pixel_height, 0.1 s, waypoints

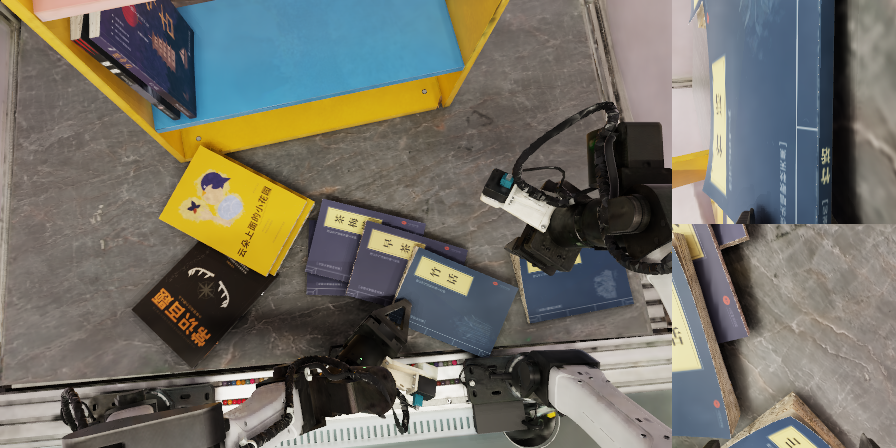R 272 621 108, -20 97 11, 50 0 87, 66. L 103 723 -12, 62 48 62, -29 88 -38, 30. Camera 756, 0 98 18, 100 0 0

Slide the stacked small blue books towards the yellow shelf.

R523230135499501499499 L398315035501501498486
